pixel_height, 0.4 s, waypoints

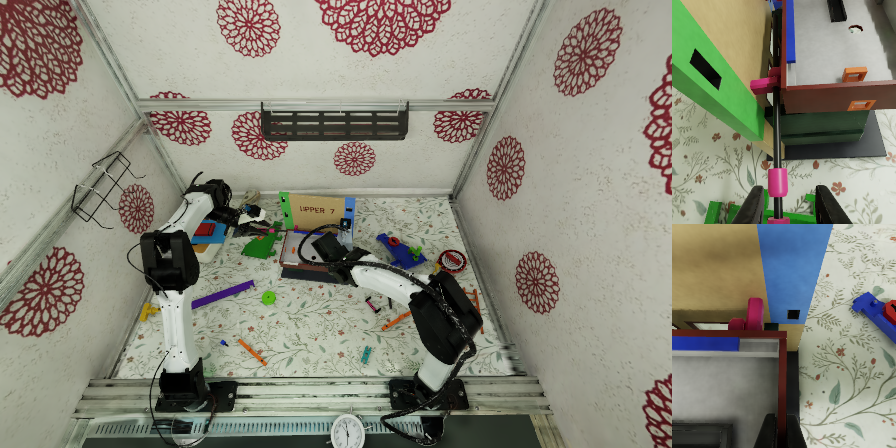R 25 744 506, 9 67 74, 99 0 -12, 4. L -241 735 590, 81 58 3, -13 23 -97, 30. Camera 879, 0 77 64, 100 0 0

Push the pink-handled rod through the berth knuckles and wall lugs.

R345252135499501500496 L261229126502498502501
